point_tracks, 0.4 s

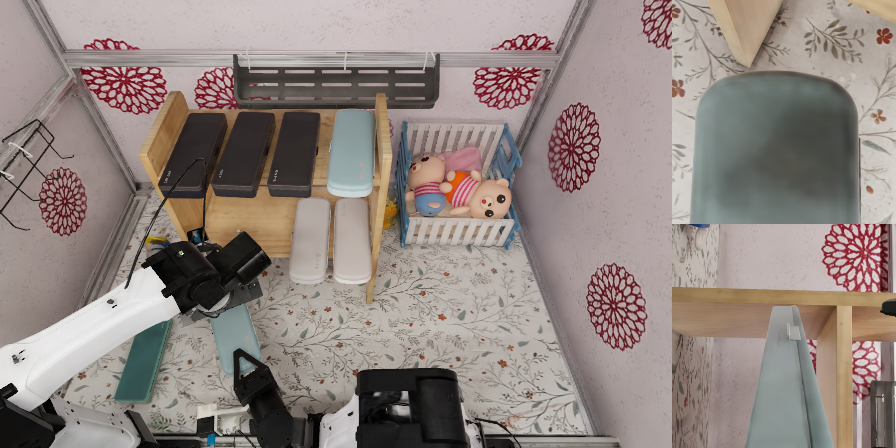R -177 253 736, -56 -63 54, -3 -63 -77, 19. L -219 132 749, -20 18 96, 91 -33 25, 91. Camera 883, 0 -64 -77
0: (271.7, 416.0, 0.671)
1: (243.8, 362.7, 0.751)
2: (239.2, 355.1, 0.721)
10: (214.7, 292.5, 0.633)
11: (249.2, 282.4, 0.762)
12: (192.0, 303.9, 0.735)

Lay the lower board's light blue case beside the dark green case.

0: (271.7, 416.1, 0.669)
1: (242.1, 360.8, 0.741)
2: (239.9, 356.9, 0.725)
10: (214.9, 293.1, 0.635)
11: (248.6, 283.1, 0.764)
12: (191.0, 304.2, 0.736)
